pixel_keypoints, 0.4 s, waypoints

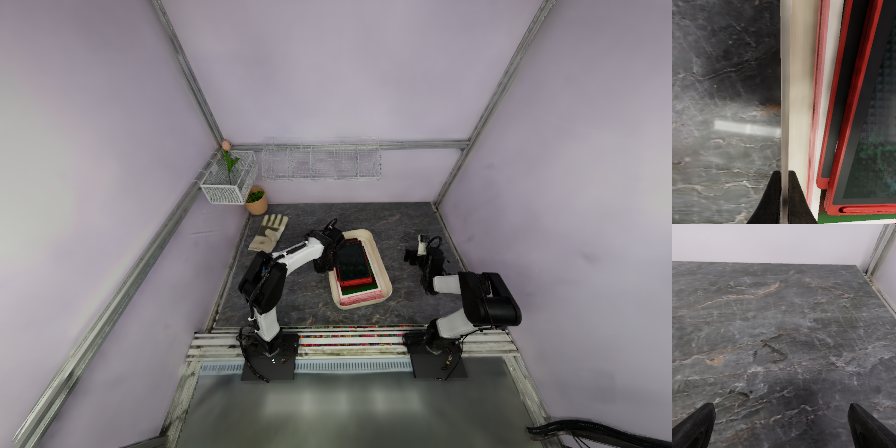R 381 118 931, 5 -43 90, 100 0 -5, 92. L -37 203 877, 5 56 83, 98 -19 7, 2. Camera 879, 0 -63 -78

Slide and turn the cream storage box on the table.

R588560500 L485570459488586460486588458
